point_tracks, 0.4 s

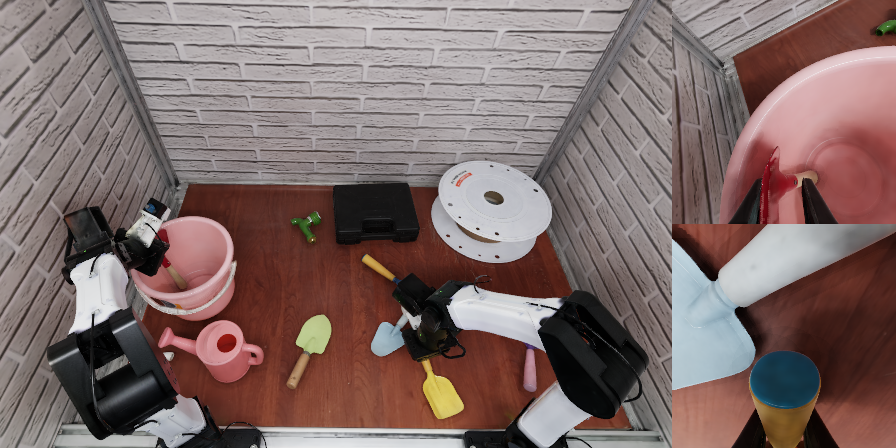R 199 297 877, -1 63 78, 95 -24 21, 22. L -398 46 852, 9 -13 99, 90 44 -2, 26. Camera 885, 2 -63 -78
0: (433.0, 331.1, 0.784)
1: (413.9, 355.4, 0.873)
2: (430.3, 349.7, 0.881)
10: (124.2, 256.0, 0.734)
11: (167.5, 248.9, 0.852)
12: (149.5, 240.0, 0.853)

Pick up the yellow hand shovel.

0: (435.5, 326.0, 0.766)
1: (420.1, 350.0, 0.856)
2: (428.0, 347.3, 0.861)
10: (120.3, 251.9, 0.723)
11: (164.7, 245.6, 0.841)
12: (146.4, 236.7, 0.842)
